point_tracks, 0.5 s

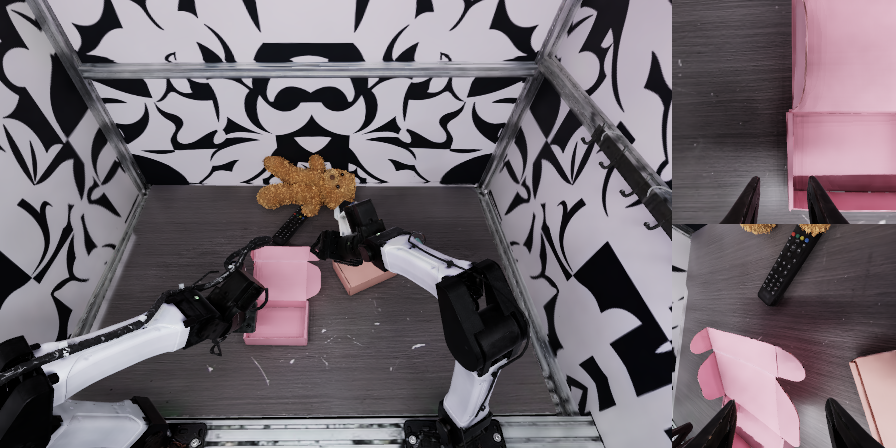R -27 68 904, -60 14 79, 80 23 56, 65. L -221 205 836, -4 16 99, 100 5 3, 36. Camera 878, 1 -63 -78
0: (356.0, 246.7, 0.809)
1: (311.1, 248.0, 0.880)
2: (338.6, 254.3, 0.928)
10: (226.9, 317.8, 0.718)
11: (252.6, 313.2, 0.837)
12: (228.3, 312.2, 0.836)

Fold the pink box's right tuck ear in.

0: (354.2, 247.7, 0.817)
1: (308.3, 249.2, 0.883)
2: (335.3, 255.4, 0.934)
10: (226.8, 318.7, 0.718)
11: (253.0, 313.6, 0.837)
12: (228.6, 312.9, 0.835)
